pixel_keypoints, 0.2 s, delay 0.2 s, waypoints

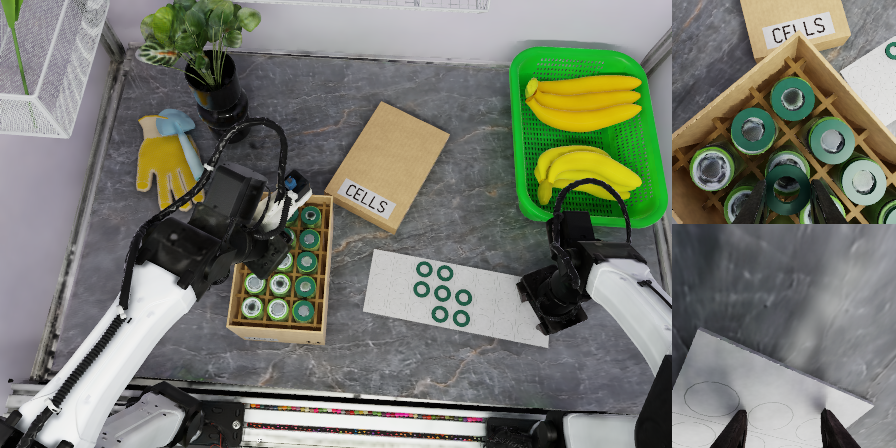R 357 158 883, -1 43 90, 36 84 -40, 50. L -90 20 768, 33 -3 94, 71 67 -23, 30. Camera 901, 0 -34 -94

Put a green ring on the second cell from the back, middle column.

R724602502686606502707662499 L403527492456529491436499489
